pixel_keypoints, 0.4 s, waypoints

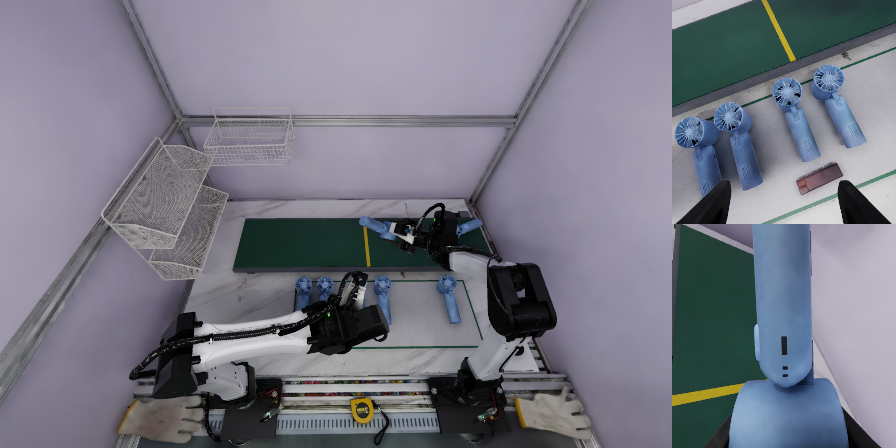R 183 26 925, -79 -21 58, 31 -95 9, 56. L 39 216 731, 17 -7 98, 93 34 -14, 68. Camera 894, 1 -63 -78

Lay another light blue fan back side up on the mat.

R585536475546532461549507432 L508650500531631499498611501
